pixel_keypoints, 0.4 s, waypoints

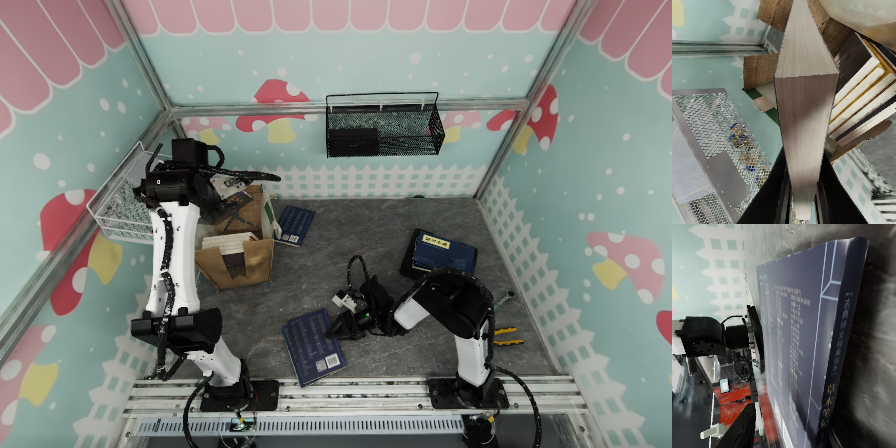R -11 334 842, -88 47 8, 34 50 80, 44. L -311 -49 729, -17 8 98, 60 80 4, 13. Camera 890, 0 -64 -77

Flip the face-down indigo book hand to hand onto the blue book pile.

R532641503495664529497666487 L380463594389489570387479576
